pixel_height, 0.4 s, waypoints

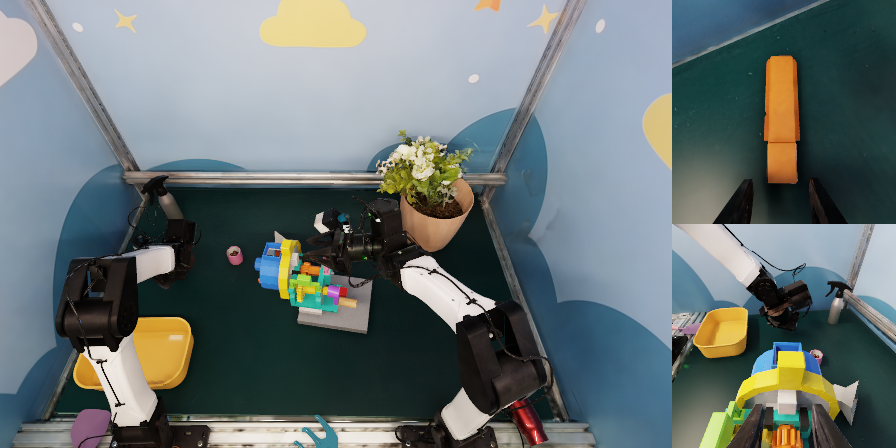R -52 653 461, -96 25 15, 15 -2 99, 37. L -483 869 536, -60 74 30, 47 2 88, 41. Camera 898, 0 77 63, 100 0 0

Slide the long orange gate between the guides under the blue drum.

R312249245500500500499 L162271016502500499501
